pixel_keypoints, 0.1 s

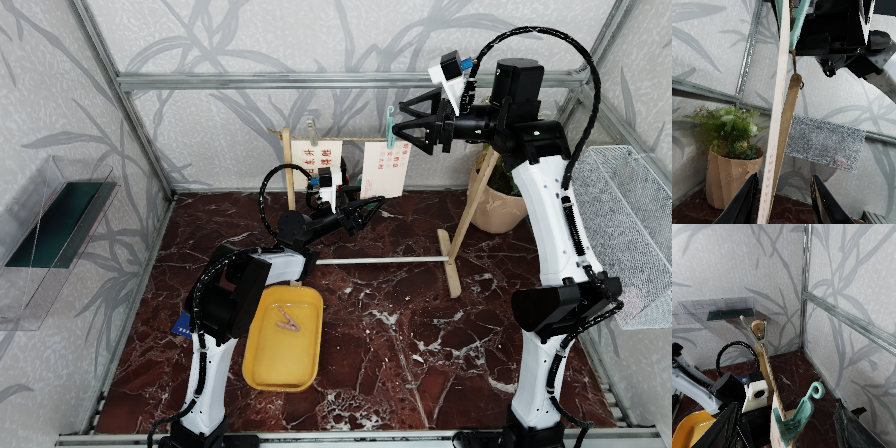R 121 -188 673, -95 -14 28, 29 -71 64, 70. L 87 -60 795, 88 -44 -17, 14 59 -79, 39. Camera 886, 0 -64 -77

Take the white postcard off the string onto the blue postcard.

R627350523553365521564325525 L492495499546473491541449499
